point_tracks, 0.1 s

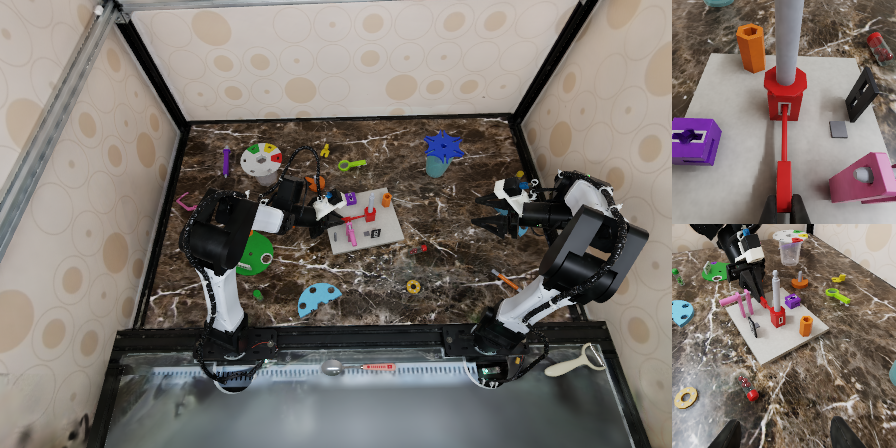R 346 -31 853, -86 -9 51, 35 -83 43, 57. L 9 -11 1009, 84 8 54, 22 85 -48, 8. Camera 923, -2 -47 -88
0: (536.3, 214.9, 0.792)
1: (476.7, 224.2, 0.836)
2: (482.1, 198.2, 0.870)
10: (301.9, 216.3, 0.944)
11: (340.5, 224.4, 1.002)
12: (338.2, 216.1, 1.016)

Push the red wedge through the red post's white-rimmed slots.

0: (536.3, 214.9, 0.792)
1: (476.7, 224.4, 0.836)
2: (482.1, 198.1, 0.870)
10: (301.9, 216.2, 0.944)
11: (340.3, 222.8, 1.003)
12: (338.8, 216.9, 1.013)
